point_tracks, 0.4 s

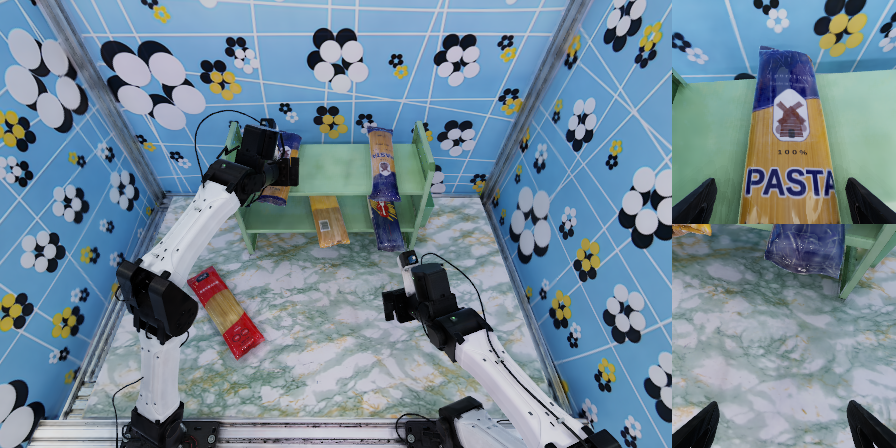R 163 167 824, -17 -6 98, 97 -20 16, 92. L -150 -142 865, 9 -26 96, 100 6 -7, 92. Camera 886, 0 -64 -77
0: (425.2, 308.5, 0.706)
1: (381.6, 299.0, 0.815)
2: (425.5, 287.9, 0.833)
10: (262.5, 173.3, 0.749)
11: (298.4, 168.5, 0.860)
12: (254.8, 166.5, 0.869)

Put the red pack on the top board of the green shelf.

0: (373.2, 312.0, 0.713)
1: (334.9, 303.5, 0.818)
2: (378.6, 290.0, 0.841)
10: (231.1, 197.6, 0.662)
11: (272.9, 193.4, 0.779)
12: (223.6, 192.0, 0.781)
